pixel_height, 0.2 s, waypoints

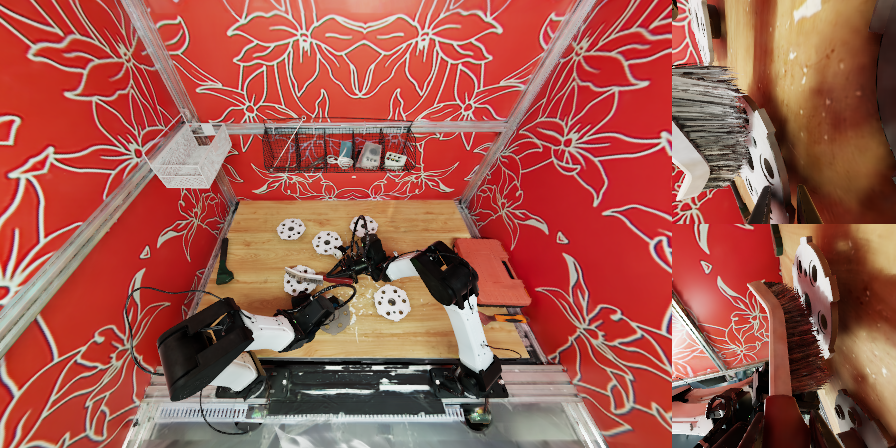R -24 715 357, -94 14 -32, 18 98 -11, 30. L -123 764 310, -18 57 80, 11 82 -56, 14. Camera 791, -1 76 64, 100 1 0

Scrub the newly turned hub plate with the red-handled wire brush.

R318276076499500498470 L303296028500499500496
